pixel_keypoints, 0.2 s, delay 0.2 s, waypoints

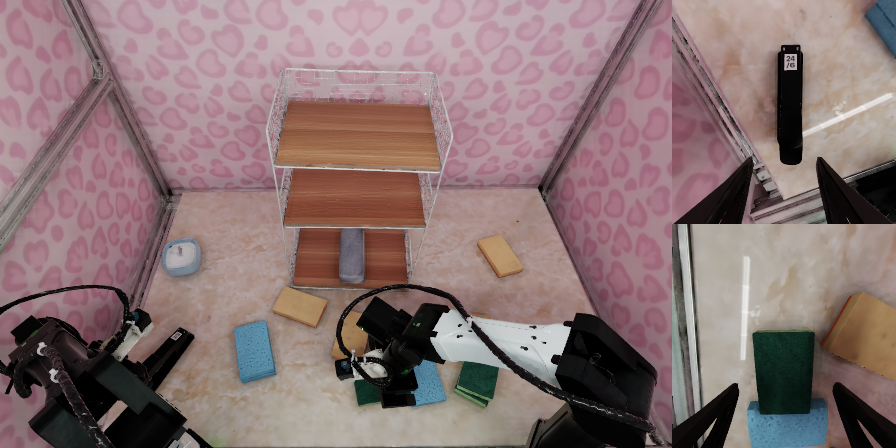R 94 317 818, -22 63 74, -15 -77 61, 93. L -412 297 797, 11 41 91, 90 35 -27, 65. Camera 885, -1 -64 -77

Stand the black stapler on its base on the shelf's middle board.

R563701527551778522538693525 L263719528316740524287713522
